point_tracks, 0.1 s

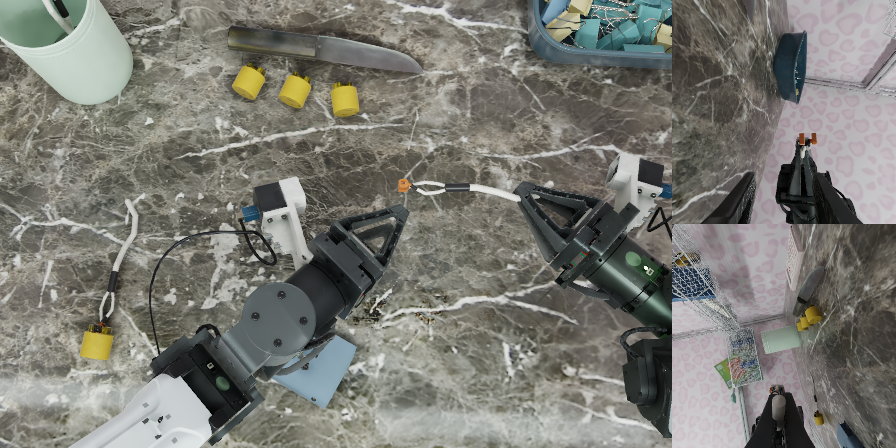R 192 -30 655, -71 -65 27, -2 40 91, 5. L 54 2 648, 70 -61 38, 15 -40 -91, 43. Camera 768, 2 -16 -99
0: (627.3, 274.3, 0.623)
1: (531.4, 188.7, 0.643)
2: (524.1, 199.8, 0.666)
10: (304.5, 305.0, 0.602)
11: (398.6, 212.8, 0.619)
12: (383.8, 237.9, 0.677)

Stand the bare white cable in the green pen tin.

0: (627.2, 274.3, 0.623)
1: (530.6, 189.9, 0.646)
2: (524.8, 198.7, 0.664)
10: (313.1, 312.3, 0.592)
11: (406.0, 213.1, 0.600)
12: (397.7, 239.7, 0.658)
